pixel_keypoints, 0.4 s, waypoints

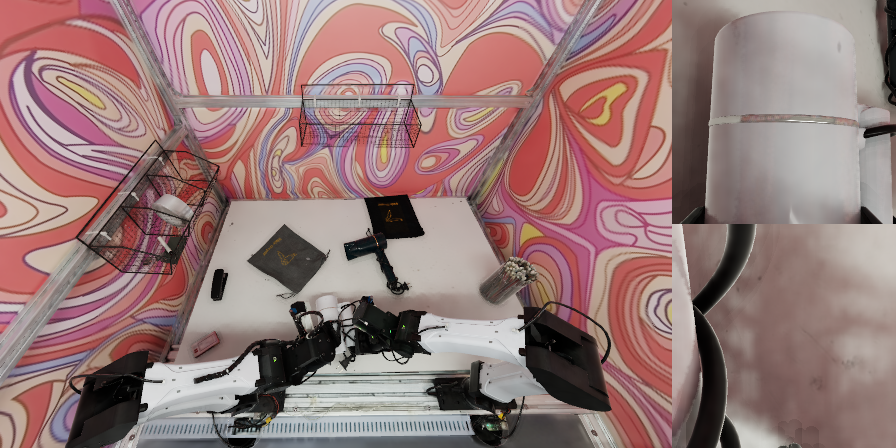R 69 353 711, -40 51 76, 91 14 39, 0. L -22 302 701, 40 -11 91, 76 -51 -40, 65. Camera 799, -1 -64 -77

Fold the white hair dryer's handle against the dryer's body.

R540661487513667489519667491 L472692498503650502485662494
